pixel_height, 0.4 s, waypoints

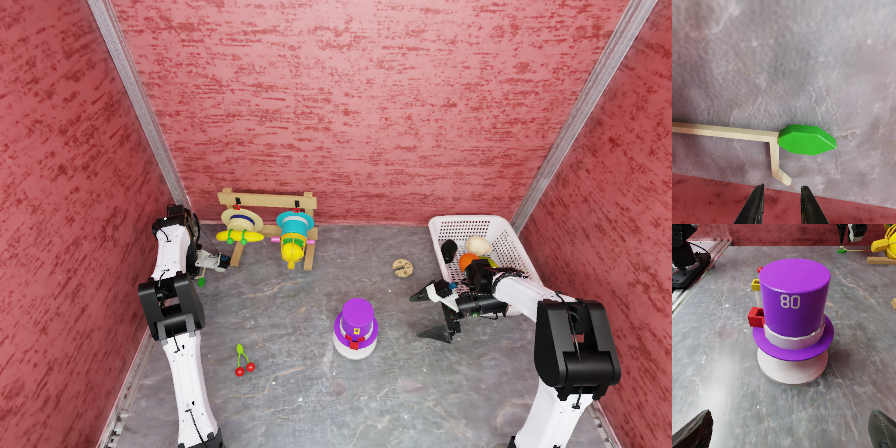R 217 756 416, -93 36 -4, -4 -1 100, 90. L -426 848 602, -18 98 11, 9 13 -99, 19. Camera 888, 1 72 69, 100 -2 0

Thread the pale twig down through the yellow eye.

R419315132500500500501 L194275022500500501499
